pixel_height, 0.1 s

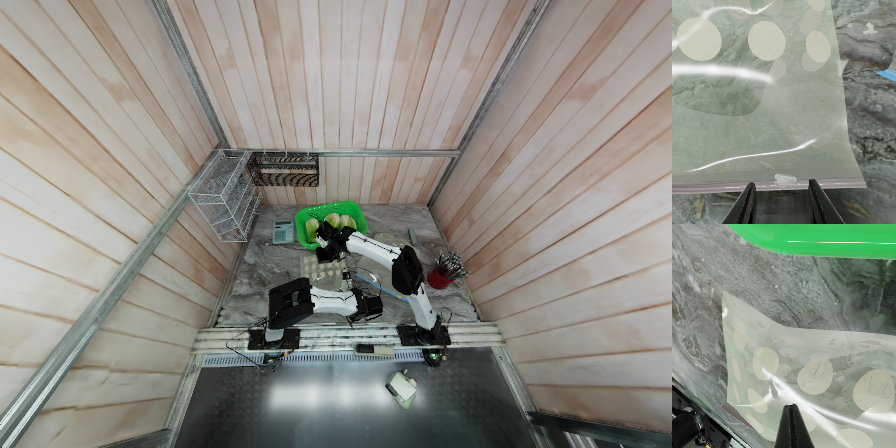R -68 785 418, -46 89 -1, 83 43 35, 0. L 36 849 294, -19 76 62, 98 11 16, 34. Camera 886, 0 77 63, 100 0 0

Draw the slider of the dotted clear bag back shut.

R322264085497500494500 L343294027500501499501
